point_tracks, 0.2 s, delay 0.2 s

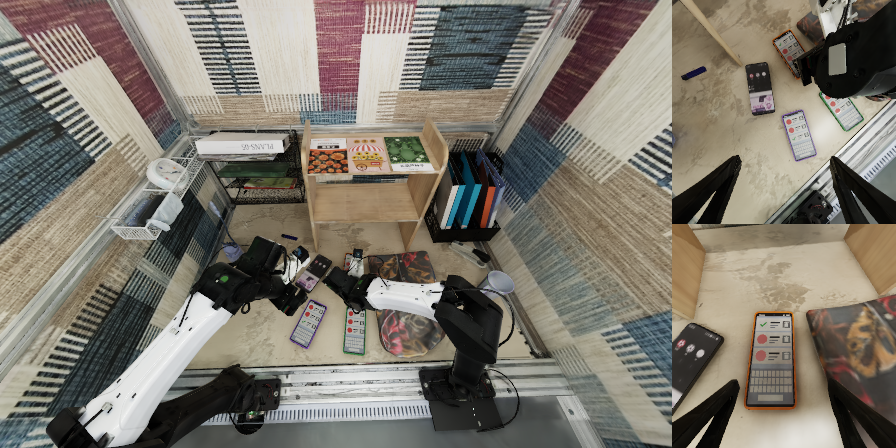R 72 186 796, 12 -12 98, 99 9 -11, 90. L -122 178 613, 32 30 90, 74 51 -44, 90. Camera 799, -1 -63 -78
0: (354.4, 288.5, 0.678)
1: (340.8, 273.2, 0.802)
2: (370.9, 276.7, 0.790)
10: (266.3, 285.5, 0.505)
11: (305.6, 300.6, 0.589)
12: (280.0, 275.6, 0.637)

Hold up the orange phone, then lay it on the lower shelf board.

0: (348.1, 295.9, 0.700)
1: (335.8, 278.8, 0.823)
2: (365.1, 282.4, 0.811)
